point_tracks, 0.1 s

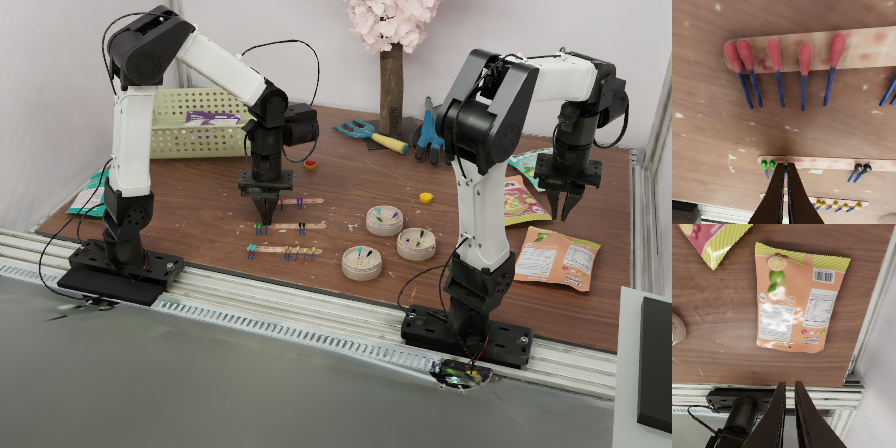R 373 -20 1261, 1 81 59, 95 17 -25, 11. L -134 -12 1466, -3 88 48, 100 2 1, 4. Camera 828, 0 -83 -56
0: (572.1, 149.9, 1.190)
1: (550.0, 210.6, 1.265)
2: (569.2, 213.7, 1.257)
10: (266.0, 161.2, 1.409)
11: (273.2, 218.1, 1.466)
12: (260.6, 217.7, 1.466)

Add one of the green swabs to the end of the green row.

0: (571.9, 149.8, 1.190)
1: (549.9, 210.5, 1.265)
2: (569.1, 213.6, 1.257)
10: (265.9, 160.9, 1.409)
11: (277.6, 218.0, 1.466)
12: (257.3, 217.6, 1.466)
